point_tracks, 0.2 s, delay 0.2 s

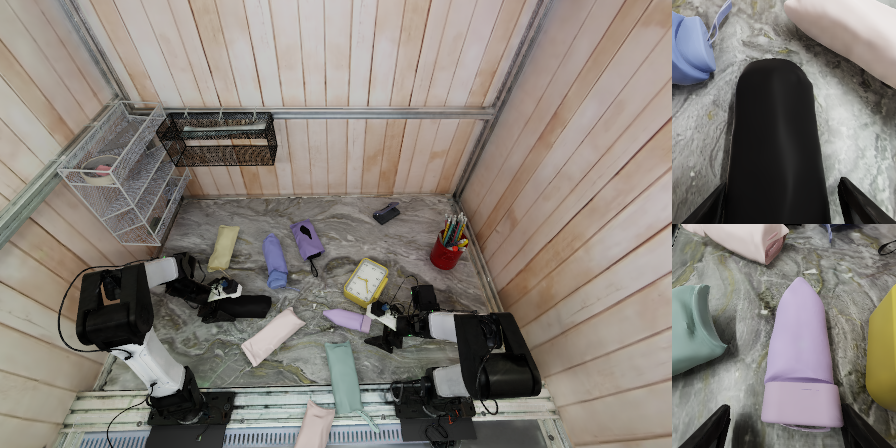R 102 305 863, -82 24 52, 22 -71 67, 75. L -311 250 895, 68 47 57, 2 76 -65, 80. Camera 880, 0 -64 -77
0: (409.6, 325.5, 0.801)
1: (368.5, 343.8, 0.832)
2: (373.0, 313.1, 0.895)
10: (196.8, 292.7, 0.827)
11: (230.4, 322.1, 0.863)
12: (237.3, 291.3, 0.928)

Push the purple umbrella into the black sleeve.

0: (407.3, 325.3, 0.809)
1: (366.5, 340.7, 0.849)
2: (372.6, 310.6, 0.907)
10: (199.7, 293.8, 0.837)
11: (233.6, 321.6, 0.875)
12: (239.2, 291.0, 0.939)
